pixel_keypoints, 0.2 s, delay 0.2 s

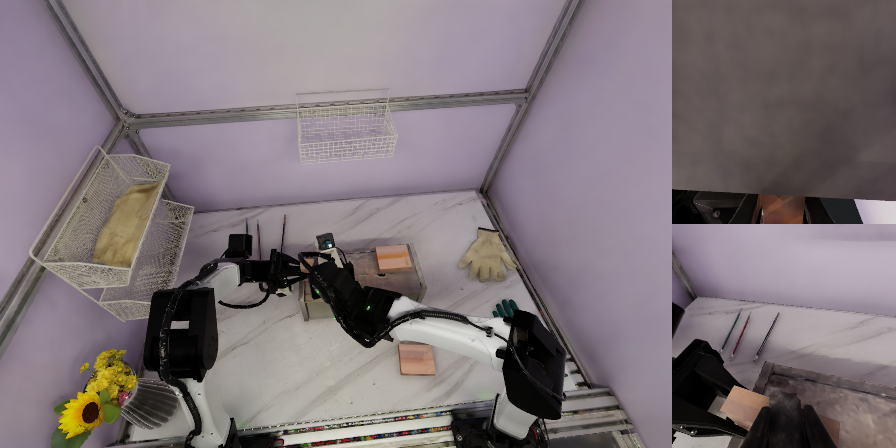R -35 91 764, -32 -41 85, 94 -25 23, 22. L -80 121 814, 100 -1 1, -1 -76 65, 21. Camera 882, -2 -63 -78

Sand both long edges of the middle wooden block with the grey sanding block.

R517597504496558511504554503 L423569500470564495470574512
